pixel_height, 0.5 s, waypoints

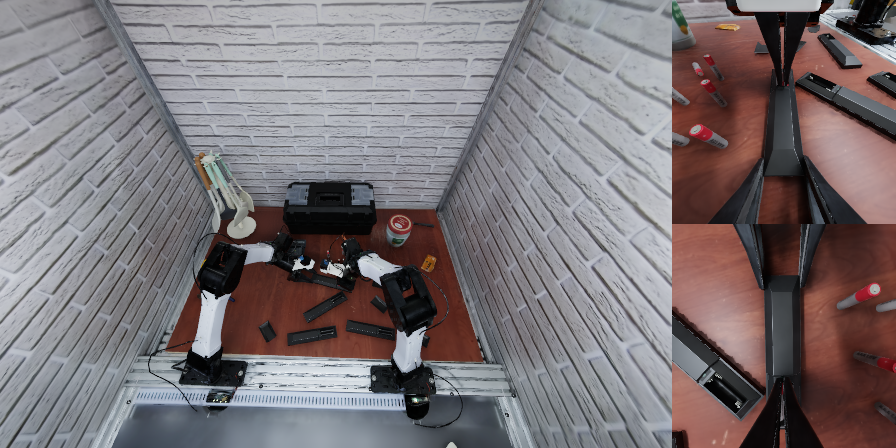R 10 900 437, -40 91 11, 28 1 96, 3. L -105 919 470, 83 51 -23, -27 0 -96, 40. Camera 932, 0 77 64, 100 1 0

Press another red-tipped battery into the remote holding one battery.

R341281042502499500523 L312277013500500499489
